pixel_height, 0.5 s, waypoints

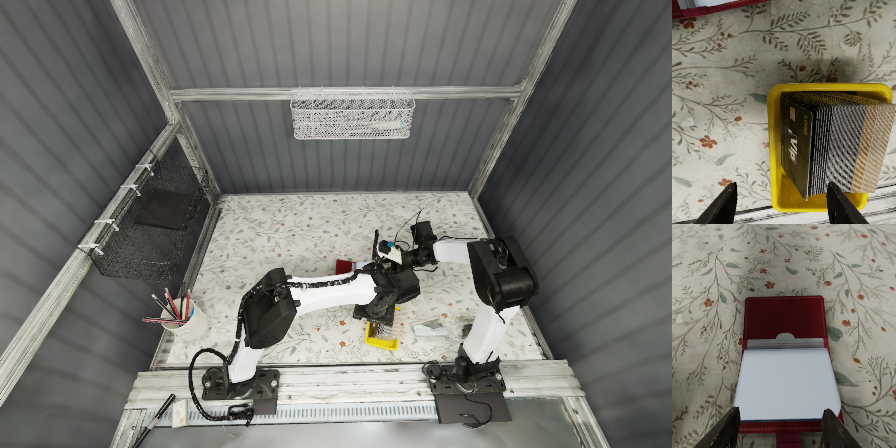R 140 814 482, -81 59 7, 10 2 99, 52. L 99 788 306, 3 99 11, 97 0 -23, 60. Camera 876, -1 77 64, 100 1 0

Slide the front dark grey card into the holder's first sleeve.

R380268061500500500501 L372319066500500501501
